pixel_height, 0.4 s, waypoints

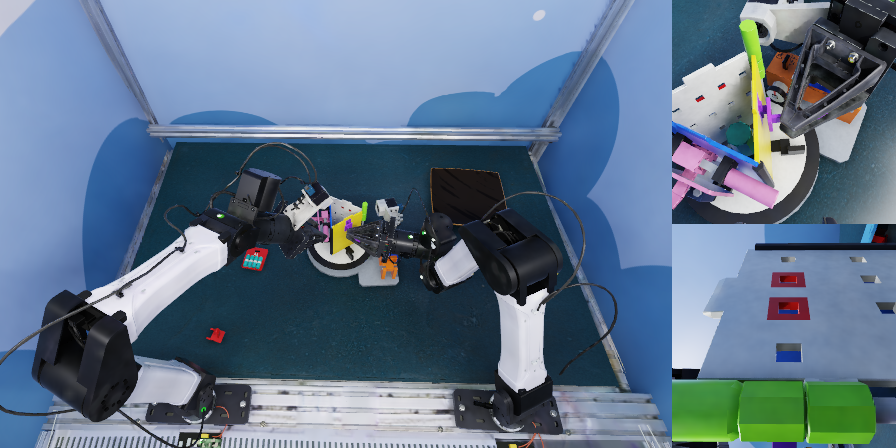R 36 710 462, -98 -3 19, -3 100 -1, 9. L -42 655 432, 67 65 37, 48 0 -88, 29. Camera 847, 0 82 57, 100 0 0

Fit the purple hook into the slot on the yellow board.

R351235136501500500491 L317231192500499500501
